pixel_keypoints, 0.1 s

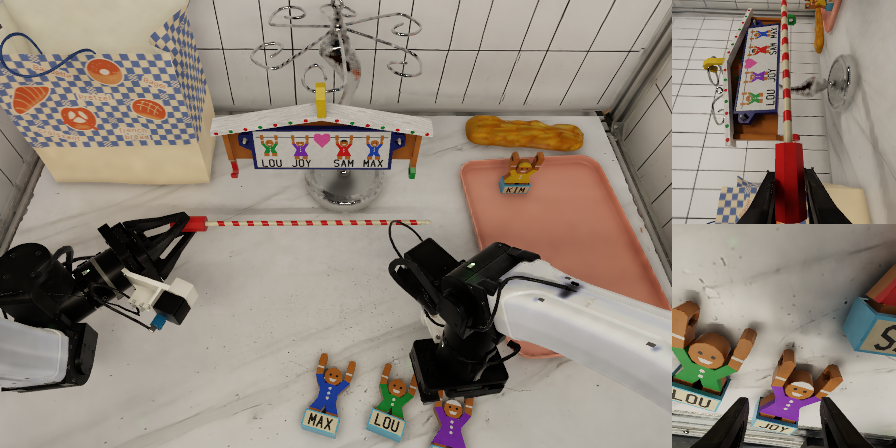R 147 225 654, -3 70 71, 99 -8 12, 53. L -209 4 669, 74 -56 38, 3 59 81, 20. Camera 714, 1 -56 -83

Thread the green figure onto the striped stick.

R603669477550726495607741482 L267583499349511488345498512
